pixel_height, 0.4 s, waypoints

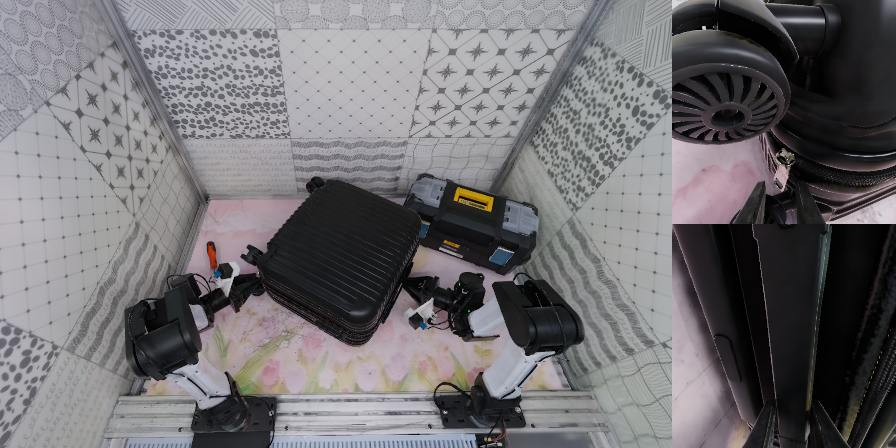R 213 819 426, -80 25 55, -20 -97 15, 22. L -238 796 427, 75 16 64, 65 -5 -76, 19. Camera 895, 0 78 62, 100 0 0

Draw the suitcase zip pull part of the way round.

R405282076500501500478 L255277106503500501501
